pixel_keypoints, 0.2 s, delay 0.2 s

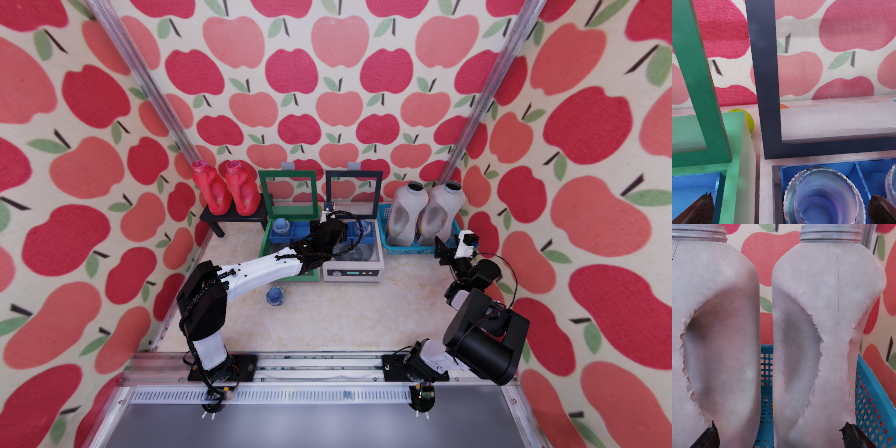R 400 53 722, -7 -76 64, 100 -6 4, 68. L -20 -9 746, 10 -50 86, 99 8 -7, 86. Camera 797, 0 -64 -77

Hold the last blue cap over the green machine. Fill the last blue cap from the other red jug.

R593579477559543489588534506 L446519476469487464445484464
